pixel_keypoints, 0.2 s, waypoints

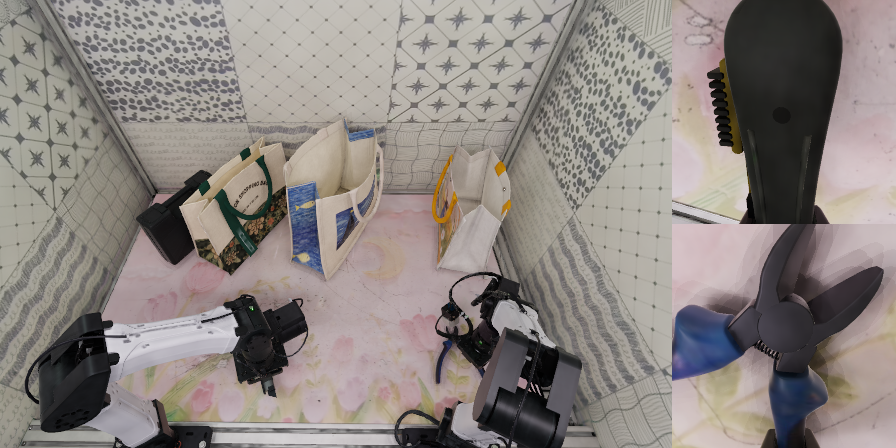R 331 319 855, 1 64 76, 83 -43 35, 12. L -158 333 794, -4 66 75, 93 -25 26, 26. Camera 885, -1 -63 -77

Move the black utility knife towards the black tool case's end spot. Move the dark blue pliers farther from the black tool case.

R652667500634701503639694497 L428694514441719510432725519
